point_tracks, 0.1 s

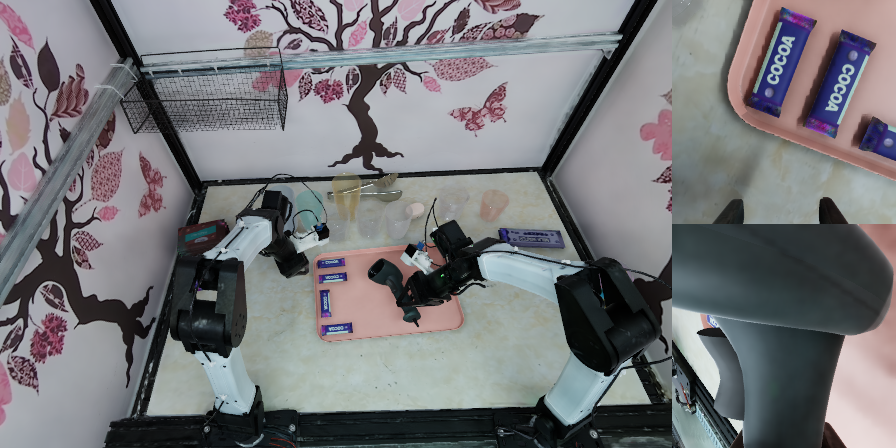R 166 186 870, -65 55 53, 71 19 68, 34. L -91 104 949, 34 44 83, 43 71 -56, 40. Camera 886, -5 -61 -79
0: (447.0, 278.4, 0.807)
1: (399.3, 301.5, 0.852)
2: (412.4, 302.7, 0.889)
10: (278.8, 246.0, 0.850)
11: (305.2, 273.3, 0.932)
12: (296.4, 255.5, 0.966)

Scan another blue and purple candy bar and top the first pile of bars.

0: (447.0, 278.5, 0.808)
1: (403.6, 301.9, 0.864)
2: (408.4, 302.3, 0.877)
10: (291.0, 244.4, 0.847)
11: (317.3, 274.8, 0.921)
12: (311.7, 255.7, 0.958)
